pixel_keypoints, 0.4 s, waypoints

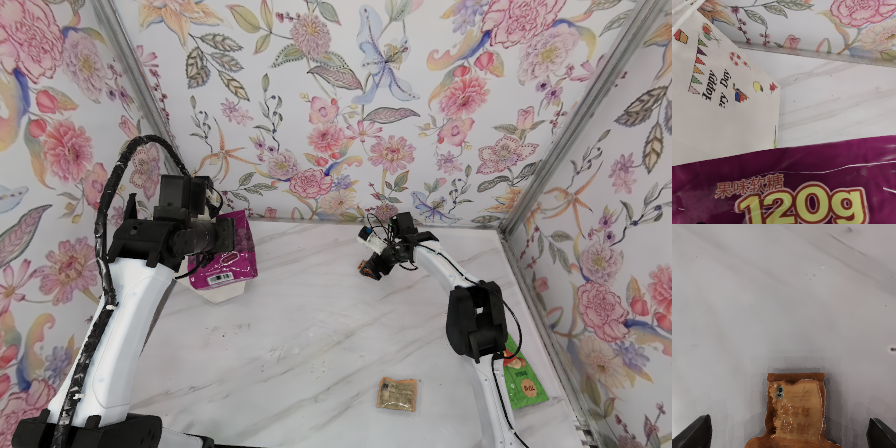R 110 126 971, -54 33 78, 55 -57 62, 87. L -257 23 662, -4 0 100, 100 -6 4, 57. Camera 834, 0 -69 -72

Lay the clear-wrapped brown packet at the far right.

R568548417532588416548547430 L377556530410556525379561520
